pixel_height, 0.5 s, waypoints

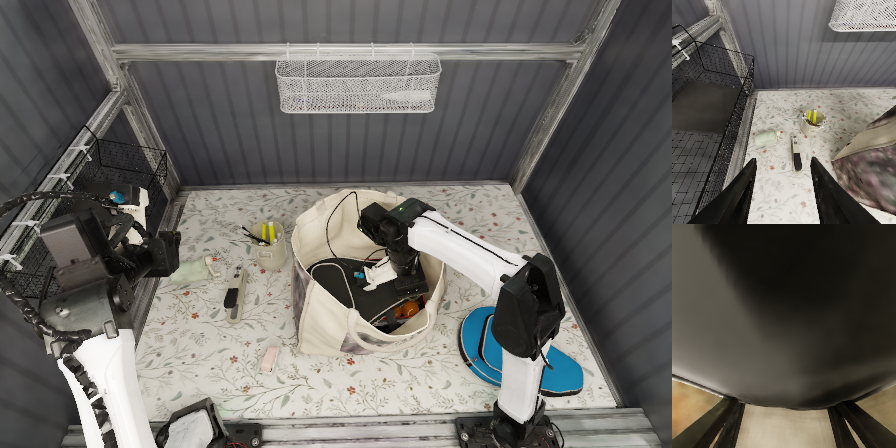R 170 732 440, 25 96 10, -17 -6 98, 78. L -313 503 391, -2 51 86, 100 0 2, 54. Camera 865, 0 77 64, 100 0 0

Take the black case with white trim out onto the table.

R409266175512493488459 L160238361500500500501
